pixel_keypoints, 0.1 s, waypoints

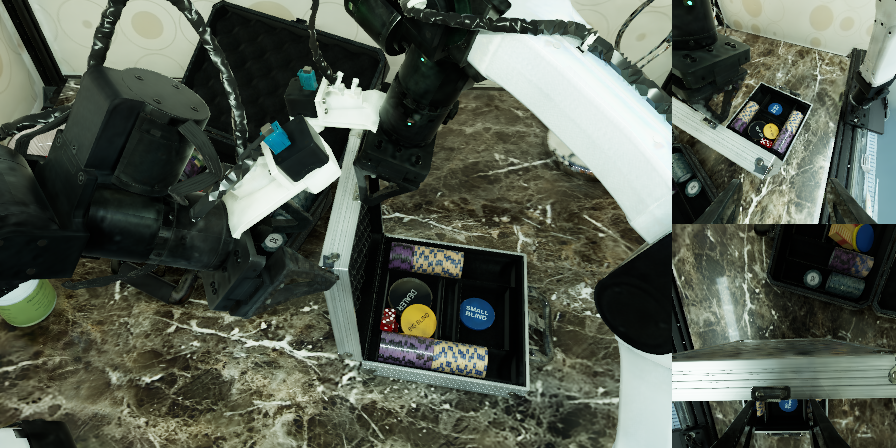R 40 -45 622, -28 55 79, 22 -76 61, 39. L -24 23 502, 76 17 62, 31 75 -58, 64. Camera 719, 0 -61 -79

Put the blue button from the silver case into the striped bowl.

R597301473529449469540386475 L344505501486601497459483503
